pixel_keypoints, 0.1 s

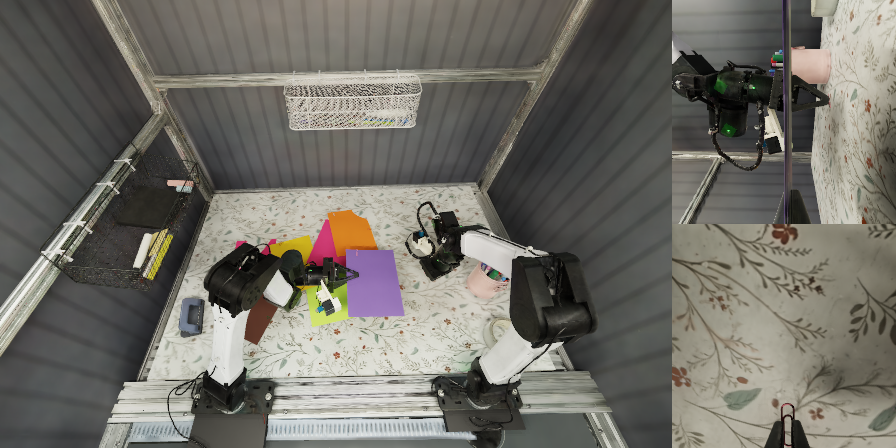R 295 155 853, -8 51 86, 89 -35 29, 6. L 53 150 788, 100 -2 -1, 2 63 77, 0. Camera 821, -3 -62 -79

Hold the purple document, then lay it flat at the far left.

R607550521592573522597571516 L477577500518578496518575504
